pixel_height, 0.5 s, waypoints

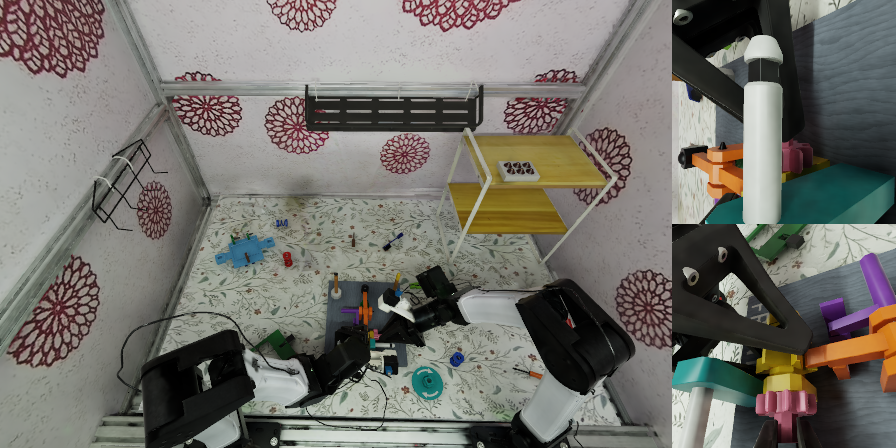R 115 783 294, -83 52 -19, 4 40 91, 13. L 59 782 289, 46 58 67, -2 76 -65, 44. Camera 833, -1 76 65, 100 1 0

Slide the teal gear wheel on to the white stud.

R384336050501500500508 L362338051500500500499
